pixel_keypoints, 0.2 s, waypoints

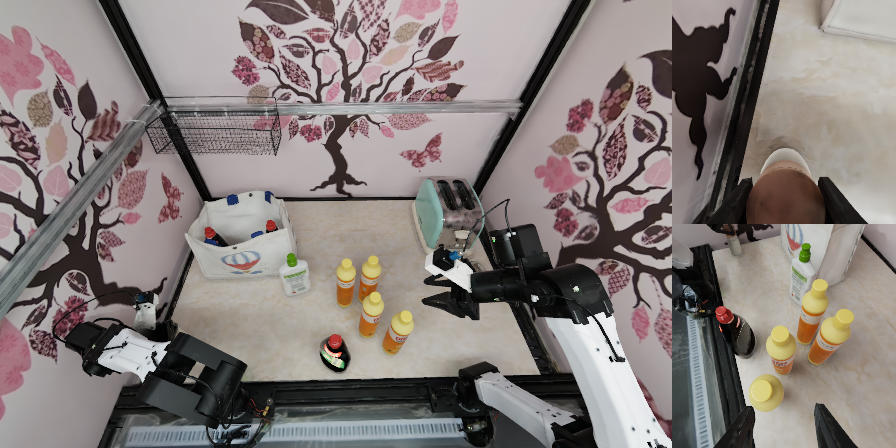R 199 144 576, -73 24 64, 31 -72 62, 44. L -468 290 740, -12 10 99, 98 -16 13, 44. Camera 856, 0 -64 -76

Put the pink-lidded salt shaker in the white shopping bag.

R654593500591623496594579503 L300676478331652478324654486
